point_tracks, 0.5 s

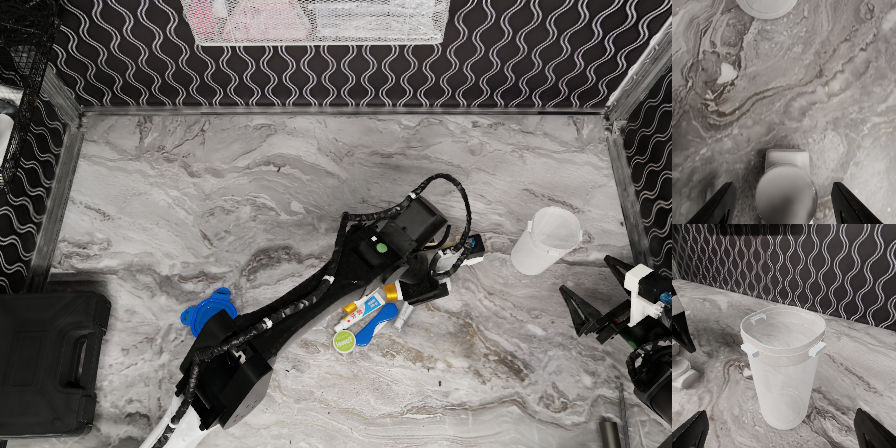R 406 87 818, -51 -70 49, 85 -47 21, 92. L 177 91 900, 57 26 78, 17 89 -42, 63. Camera 911, -2 -41 -91
0: (651.0, 339.1, 0.759)
1: (563.1, 295.7, 0.806)
2: (615.6, 260.9, 0.830)
10: (404.5, 262.3, 0.806)
11: (442.6, 298.4, 0.882)
12: (430.5, 254.2, 0.917)

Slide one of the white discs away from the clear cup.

0: (650.9, 339.1, 0.759)
1: (562.8, 296.0, 0.806)
2: (615.7, 260.8, 0.830)
10: (403.6, 266.4, 0.826)
11: (440.5, 300.9, 0.904)
12: (428.2, 257.3, 0.938)
